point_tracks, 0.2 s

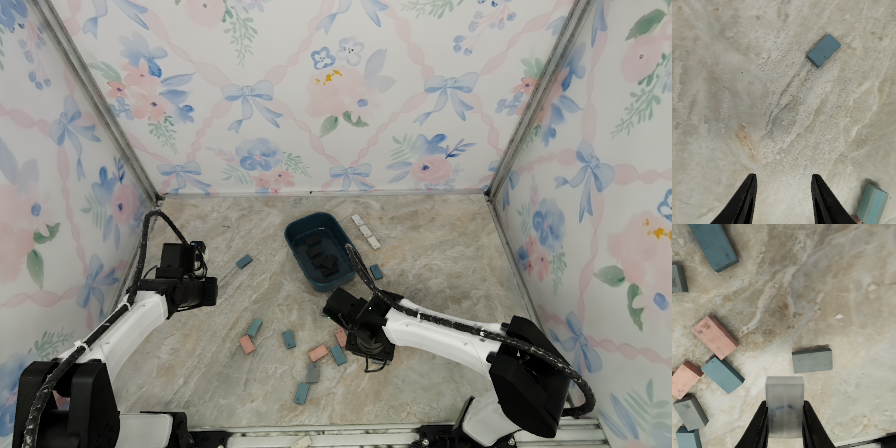R 79 287 832, 5 49 87, 97 18 -16, 23. L -326 168 900, -1 16 99, 100 0 1, 37. Camera 907, 0 -63 -78
0: (371.7, 336.3, 0.727)
1: (360.7, 345.3, 0.835)
2: (379.2, 349.7, 0.828)
10: (186.9, 292.0, 0.782)
11: (217.3, 290.7, 0.901)
12: (194.7, 290.9, 0.900)

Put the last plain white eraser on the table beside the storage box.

0: (375.1, 315.0, 0.739)
1: (363.8, 327.9, 0.845)
2: (377.5, 329.0, 0.843)
10: (186.9, 292.2, 0.782)
11: (217.3, 290.8, 0.901)
12: (194.7, 291.0, 0.900)
